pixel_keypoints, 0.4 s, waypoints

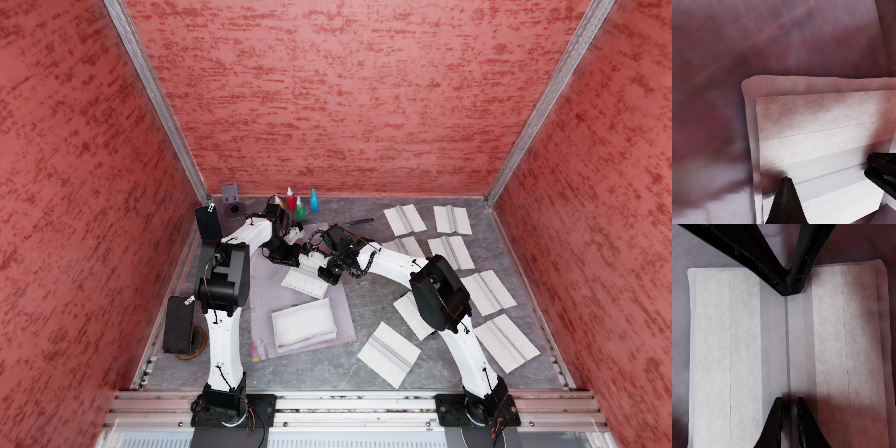R -45 163 986, -47 40 79, 39 -71 59, 8. L -131 134 1009, 39 55 74, 87 5 -49, 0. Camera 891, 1 -63 -77

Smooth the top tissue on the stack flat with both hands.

R503549472484570479487564473 L441523476462553477458552477
